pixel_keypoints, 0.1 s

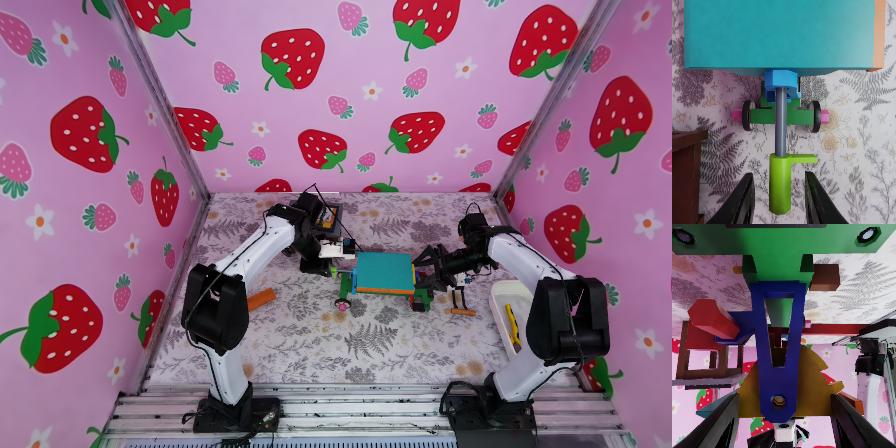R 223 137 844, -78 37 50, -7 75 -65, 67. L -23 122 859, 43 58 70, -7 79 -61, 36. Camera 885, -1 -64 -77

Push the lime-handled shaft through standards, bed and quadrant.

R624555500581564485582586516 L471531500491577503493555497
